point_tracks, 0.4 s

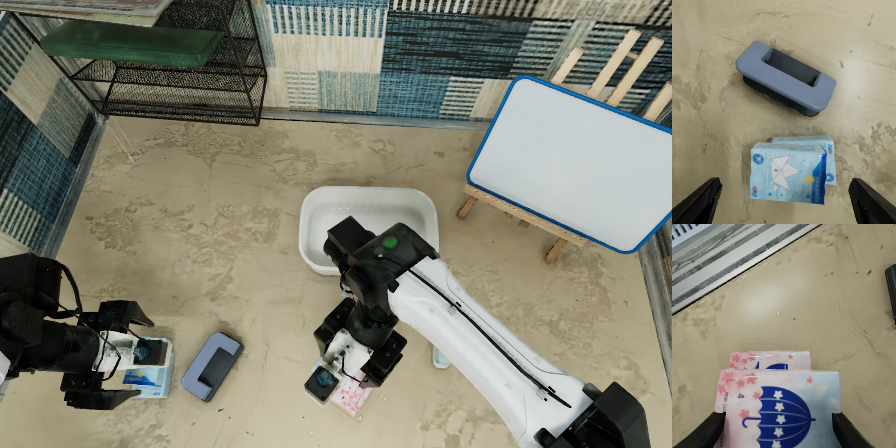R 13 208 620, -30 75 58, -79 -54 29, 63. L -295 199 643, 38 36 85, -6 93 -36, 91. Camera 762, -1 -42 -91
0: (374.8, 316.0, 0.550)
1: (368.6, 387.2, 0.608)
2: (322.8, 350.1, 0.632)
10: (64.8, 348.1, 0.541)
11: (130.1, 396.9, 0.623)
12: (146.6, 319.4, 0.663)

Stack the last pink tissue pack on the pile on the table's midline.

0: (375.5, 332.4, 0.542)
1: (357.1, 391.7, 0.608)
2: (332.9, 373.2, 0.618)
10: (64.8, 348.0, 0.541)
11: (130.0, 397.1, 0.623)
12: (146.6, 319.2, 0.663)
